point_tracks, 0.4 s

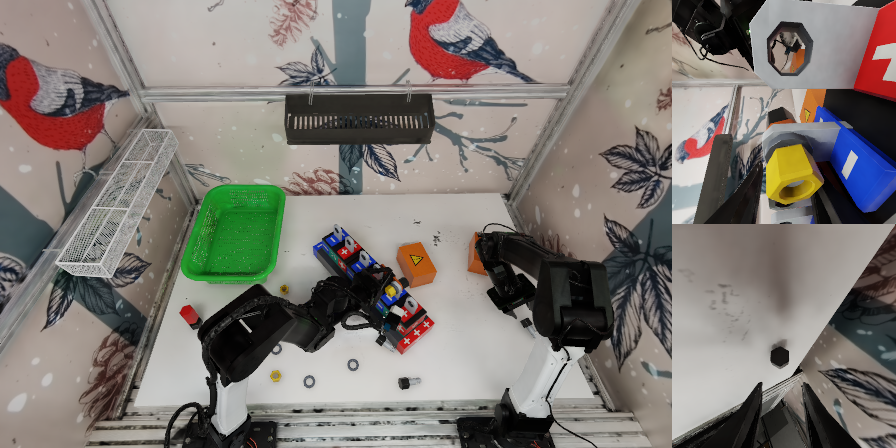R 490 229 886, 56 71 42, 82 -53 -21, 36. L 128 137 860, 78 -40 48, -8 70 71, 42. Camera 887, 0 -64 -77
0: (505.6, 281.5, 0.836)
1: (511.6, 315.6, 0.892)
2: (531.7, 305.6, 0.880)
10: (350.2, 301.1, 0.803)
11: (383.8, 284.4, 0.883)
12: (388.4, 270.1, 0.838)

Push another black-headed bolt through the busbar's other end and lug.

0: (505.6, 281.6, 0.836)
1: (511.7, 315.6, 0.892)
2: (531.6, 305.7, 0.880)
10: (349.2, 304.2, 0.811)
11: (384.2, 283.1, 0.880)
12: (386.8, 272.2, 0.838)
